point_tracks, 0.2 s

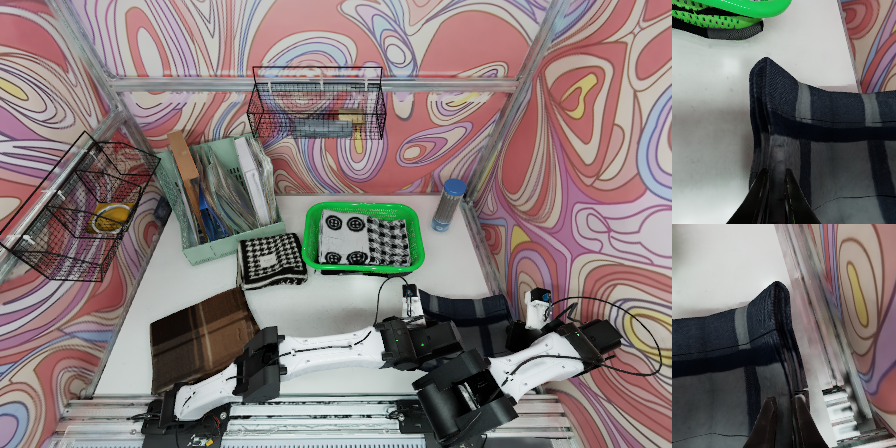R 431 258 755, 7 7 100, 97 24 -8, 9. L 210 251 786, 35 -2 94, 93 -15 -35, 9. Camera 888, -1 -63 -78
0: (543.9, 347.3, 0.635)
1: (508.4, 329.4, 0.756)
2: (520.5, 332.7, 0.754)
10: (414.2, 341.5, 0.674)
11: (425.6, 323.5, 0.781)
12: (413.8, 323.9, 0.791)

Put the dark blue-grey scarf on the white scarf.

0: (561.4, 333.6, 0.576)
1: (525.1, 318.2, 0.696)
2: (534.6, 320.6, 0.693)
10: (410.7, 326.5, 0.619)
11: (429.5, 309.4, 0.719)
12: (421.1, 310.4, 0.728)
